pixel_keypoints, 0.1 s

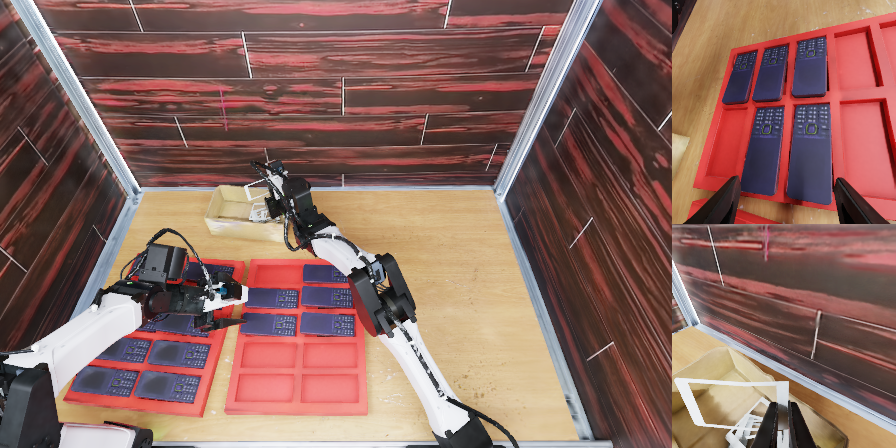R -172 -100 1032, -54 -51 67, 84 -43 34, 6. L -208 176 833, 74 22 64, 6 92 -39, 65. Camera 879, -1 -63 -77

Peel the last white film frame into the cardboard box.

R457478501425454495448439509 L351613500404648502406594499
